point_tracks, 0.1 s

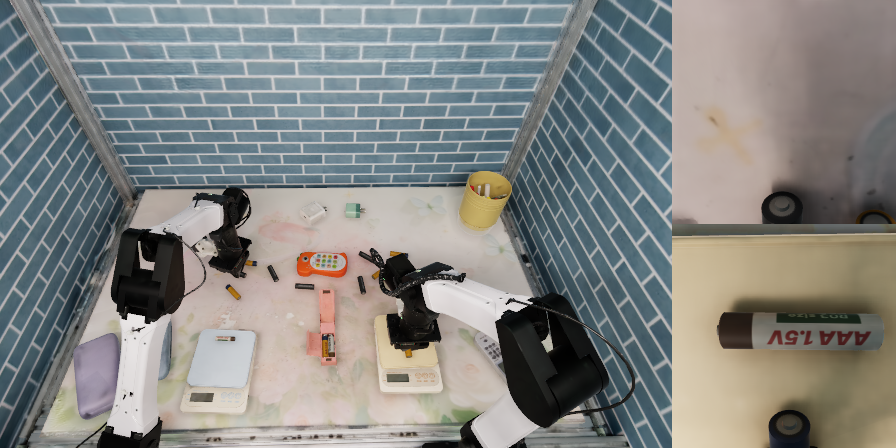R 156 266 858, 0 67 74, 100 -5 4, 14. L -258 125 1024, 0 66 75, 35 -70 62, 13. Camera 866, 1 -66 -75
0: (415.9, 318.7, 0.769)
1: (399.9, 346.3, 0.857)
2: (415.4, 345.3, 0.858)
10: (227.5, 243.2, 0.934)
11: (240.3, 267.0, 1.035)
12: (233.8, 276.9, 1.014)

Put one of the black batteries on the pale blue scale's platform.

0: (415.6, 319.0, 0.769)
1: (396.3, 346.7, 0.857)
2: (418.3, 345.3, 0.859)
10: (227.7, 244.3, 0.935)
11: (238.7, 270.7, 1.030)
12: (234.7, 276.6, 1.017)
